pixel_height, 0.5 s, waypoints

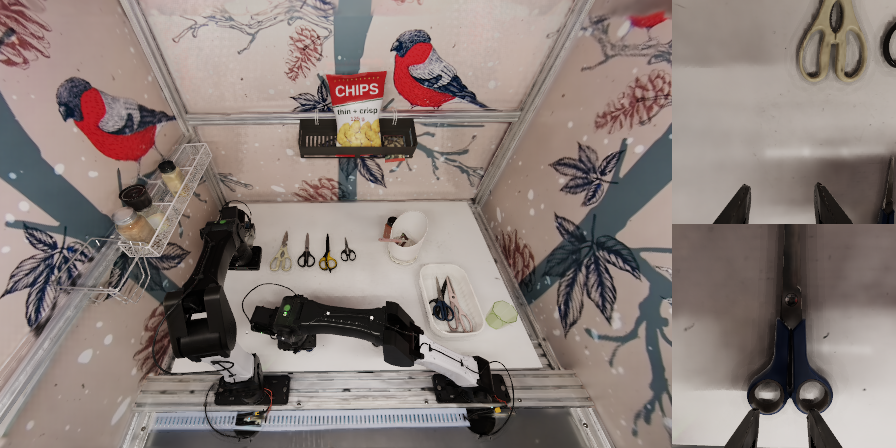R -108 842 265, 0 99 11, 100 0 5, 29. L -274 746 465, 0 98 20, 100 0 0, 38. Camera 883, 0 76 65, 100 0 0

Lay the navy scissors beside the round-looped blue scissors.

R324333083500503499499 L251267138500500500501
